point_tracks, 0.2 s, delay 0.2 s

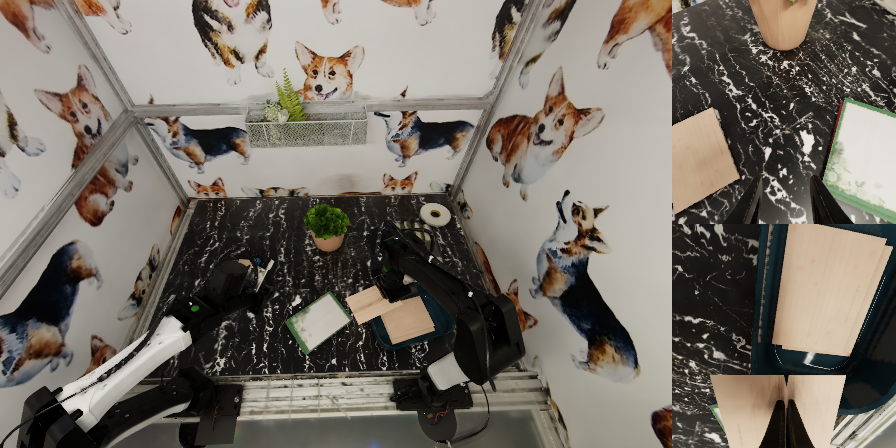R 149 206 816, 4 63 77, 42 69 -59, 2. L -195 180 802, 38 -3 93, 85 41 -34, 36. Camera 884, -1 -64 -77
0: (392.6, 274.7, 0.723)
1: (385.7, 292.1, 0.822)
2: (389.8, 298.5, 0.809)
10: (237.6, 299.0, 0.691)
11: (274.8, 292.1, 0.793)
12: (259.7, 282.7, 0.811)

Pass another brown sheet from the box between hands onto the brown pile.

0: (343.3, 275.2, 0.720)
1: (342.2, 293.1, 0.818)
2: (345.7, 298.7, 0.807)
10: (250.1, 308.9, 0.652)
11: (293.3, 310.9, 0.734)
12: (282.6, 294.8, 0.763)
